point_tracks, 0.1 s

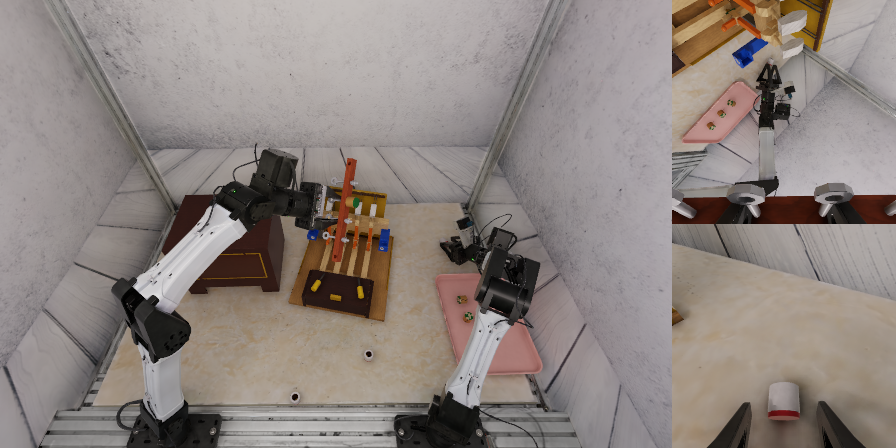R 387 64 1085, -46 -27 85, 86 -36 35, 48. L 1 -34 740, 79 8 61, 15 -99 -6, 48. Camera 881, -1 -67 -74
0: (477.8, 254.8, 0.983)
1: (441.3, 246.4, 1.073)
2: (455.8, 238.8, 1.097)
10: (292.1, 203.5, 0.667)
11: (338.8, 195.2, 0.738)
12: (334.4, 224.0, 0.743)

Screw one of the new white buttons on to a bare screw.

0: (472.7, 254.1, 0.999)
1: (437.3, 245.9, 1.090)
2: (451.9, 238.3, 1.113)
10: (292.0, 203.5, 0.667)
11: (337.4, 204.5, 0.740)
12: (335.8, 215.0, 0.741)
